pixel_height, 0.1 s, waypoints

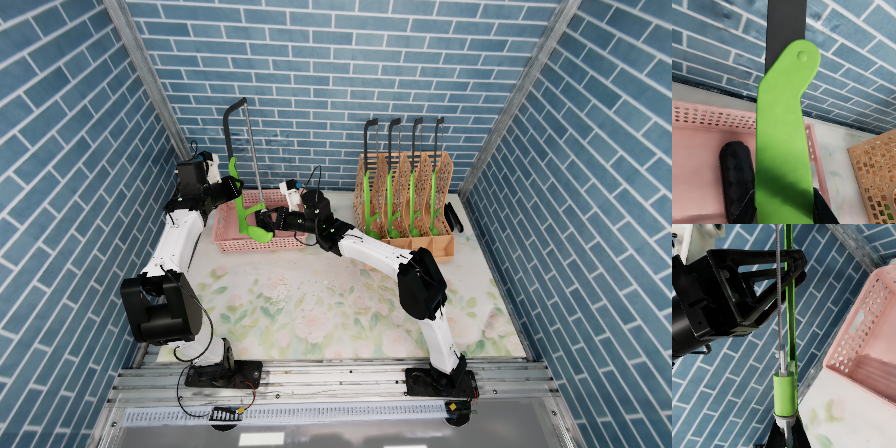R -179 624 524, -94 17 30, 32 78 55, 5. L -275 604 625, 27 47 84, 87 -49 -1, 29. Camera 882, 4 78 63, 100 -5 0

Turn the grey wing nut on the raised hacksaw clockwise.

R264215262501501499495 L237185279499500501471
